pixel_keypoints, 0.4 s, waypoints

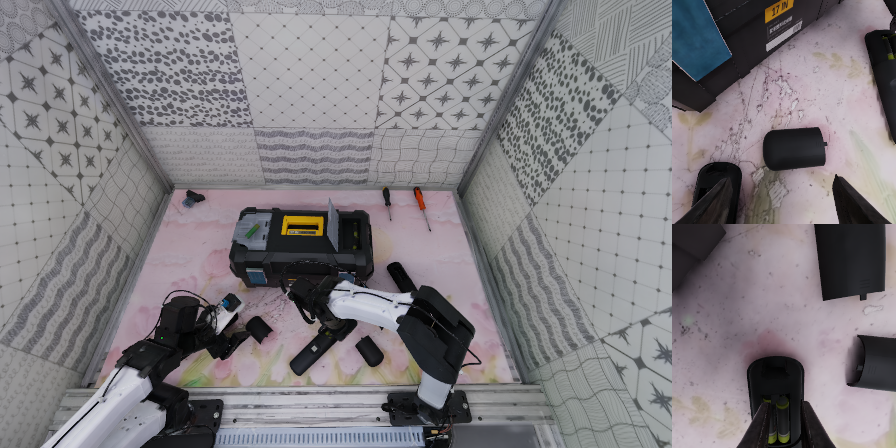R 13 277 851, 17 46 87, 68 58 -44, 20. L -259 265 804, 48 4 87, 70 58 -42, 69. Camera 896, 2 -60 -80

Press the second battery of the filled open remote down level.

R497635493498639496510658493 L362670500413671498391632502
